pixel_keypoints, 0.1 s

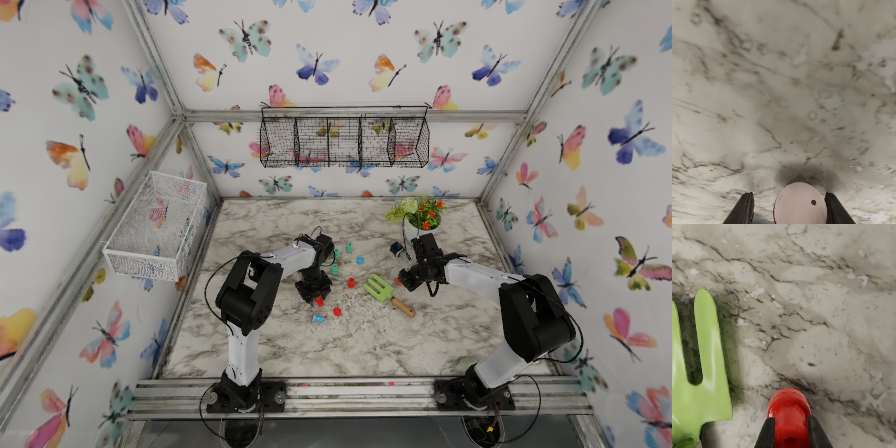R 226 180 946, -27 31 91, 79 -48 39, 17. L -62 245 920, 7 75 66, 86 -38 34, 42. Camera 887, 1 -64 -77

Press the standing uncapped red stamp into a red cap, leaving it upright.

R585575511564586513569581506 L476576502491602504473618502
